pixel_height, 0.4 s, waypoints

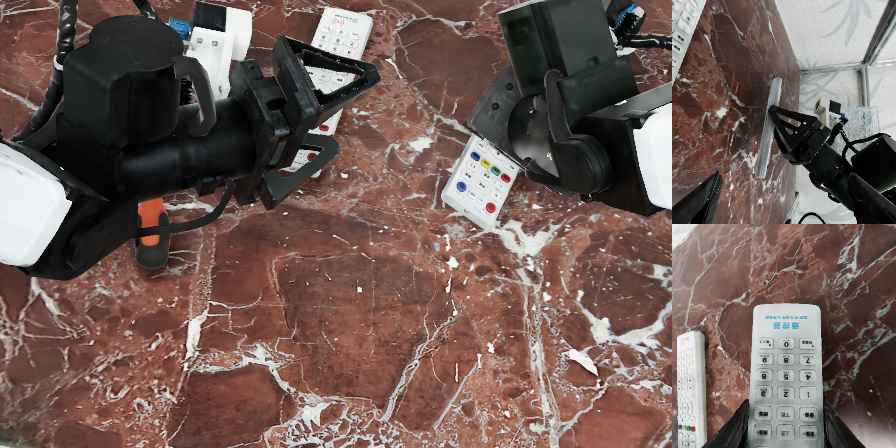R 152 647 471, -9 76 65, 81 43 -40, 49. L 4 579 426, 85 28 44, 31 -95 1, 92. Camera 700, 0 87 49, 100 0 0

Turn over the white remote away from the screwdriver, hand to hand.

R520085089522510538458 L403142126479510468495
